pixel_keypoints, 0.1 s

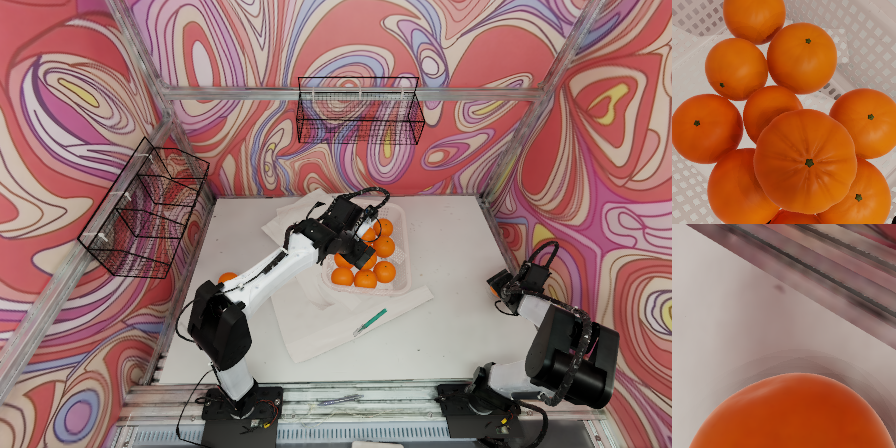R 534 203 916, 30 4 95, 58 79 -22, 70. L 56 59 819, 39 13 91, 69 61 -38, 92. Camera 881, 0 -63 -77

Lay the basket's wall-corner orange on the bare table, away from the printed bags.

R677607503659579501676610503 L506529509537556504507516510
